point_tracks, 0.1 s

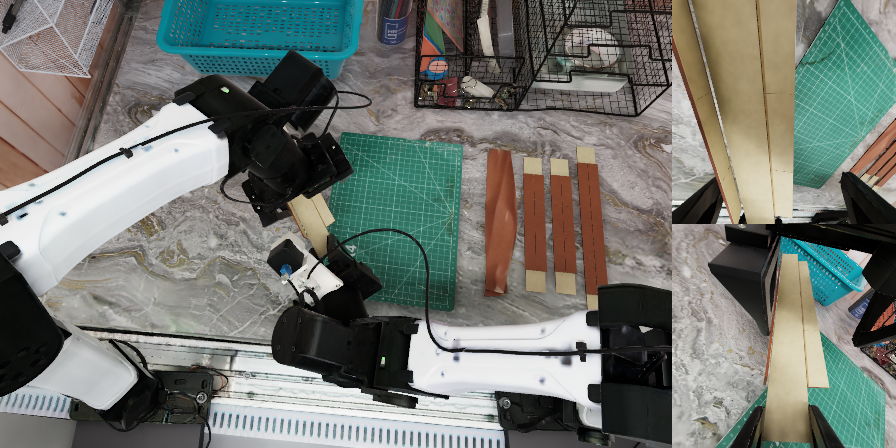R -16 36 642, -22 -68 70, 77 -56 -29, 29. L -33 -45 654, 28 24 93, 85 -51 -13, 86. Camera 721, -4 -36 -93
0: (344.5, 319.7, 0.558)
1: (311.0, 258.8, 0.649)
2: (337.9, 239.6, 0.635)
10: (279.9, 162.0, 0.543)
11: (344.7, 173.1, 0.648)
12: (282.3, 211.6, 0.661)

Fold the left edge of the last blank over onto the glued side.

0: (333.7, 326.0, 0.558)
1: (315.3, 255.0, 0.643)
2: (324.4, 246.9, 0.634)
10: (296.9, 159.4, 0.555)
11: (347.8, 178.4, 0.668)
12: (283.6, 213.0, 0.667)
